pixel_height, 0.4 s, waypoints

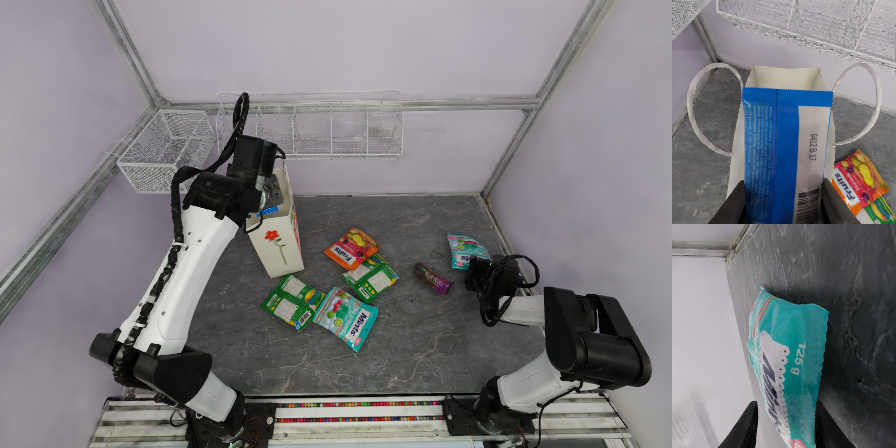R 437 746 449, 14 51 85, -10 86 -50, 40. L -179 443 460, -17 65 74, 95 -8 30, 47. Camera 792, 0 77 64, 100 0 0

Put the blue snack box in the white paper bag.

R475273055495499499506 L265192293480508497489
